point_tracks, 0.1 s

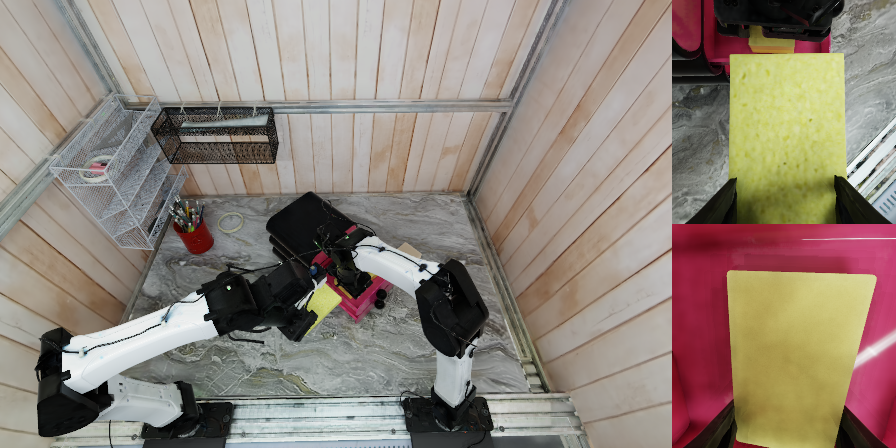R 36 165 883, 3 46 89, 71 61 -34, 70. L -75 201 708, 34 29 89, 72 53 -44, 63. Camera 880, -1 -64 -77
0: (348.8, 268.3, 0.777)
1: (337.2, 271.9, 0.899)
2: (360.4, 293.5, 0.868)
10: (275.9, 310.5, 0.600)
11: (315.5, 325.4, 0.689)
12: (290.7, 301.3, 0.726)

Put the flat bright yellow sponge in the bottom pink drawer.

0: (352.2, 260.6, 0.752)
1: (342.7, 268.9, 0.869)
2: (361.0, 285.4, 0.845)
10: (275.8, 310.6, 0.600)
11: (314.8, 324.6, 0.690)
12: (291.3, 302.0, 0.725)
